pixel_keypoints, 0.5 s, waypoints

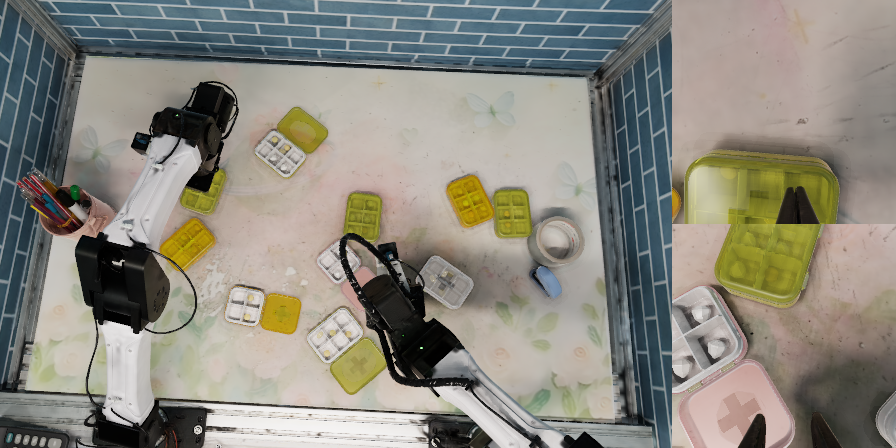R 91 112 900, -11 -34 93, 98 -18 5, 27. L -278 -103 956, -32 14 94, 25 -94 23, 1. Camera 948, 0 -23 -97

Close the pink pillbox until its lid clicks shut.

R562643527535598525562590525 L340397403355387417354409426
